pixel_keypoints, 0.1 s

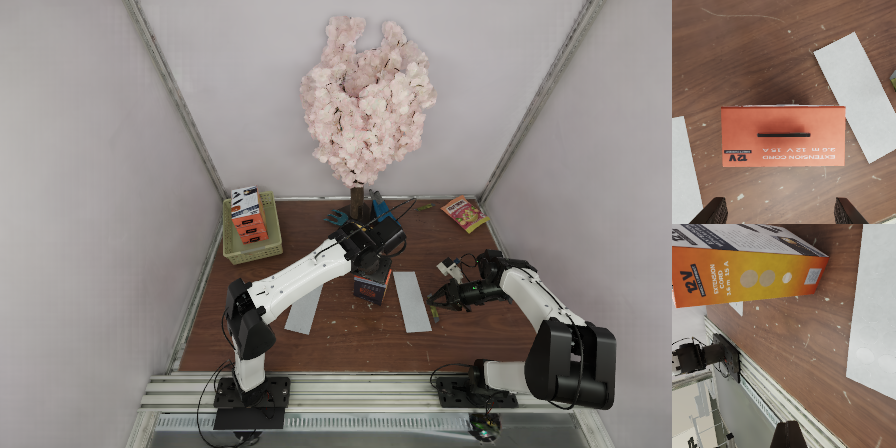R 274 223 777, -79 35 50, 61 48 63, 1. L 95 126 754, 19 32 93, 91 29 -29, 61. Camera 887, -2 -64 -77

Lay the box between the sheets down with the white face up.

R638602500592613496597618503 L532552501548568508523554501
